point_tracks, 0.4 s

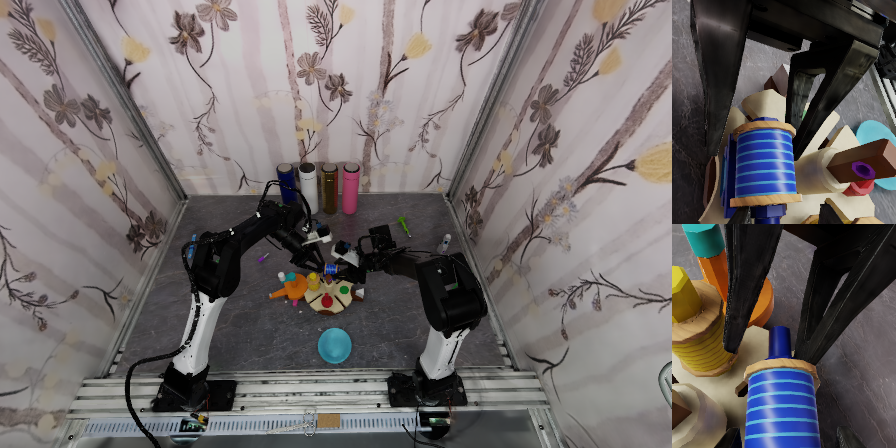R 5 146 914, -84 26 47, 13 -76 64, 47. L -50 132 900, 72 67 16, -15 37 -92, 35. Camera 877, 0 -64 -77
0: (371.3, 262.5, 0.857)
1: (336.2, 278.9, 0.893)
2: (338.9, 260.9, 0.935)
10: (291.9, 240.6, 0.881)
11: (318.4, 270.4, 0.875)
12: (321.8, 261.6, 0.925)

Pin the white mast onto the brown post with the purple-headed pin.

0: (382.3, 260.0, 0.840)
1: (345.9, 276.5, 0.876)
2: (348.7, 258.8, 0.920)
10: (280.3, 233.1, 0.878)
11: (305.6, 263.9, 0.884)
12: (308.4, 255.1, 0.934)
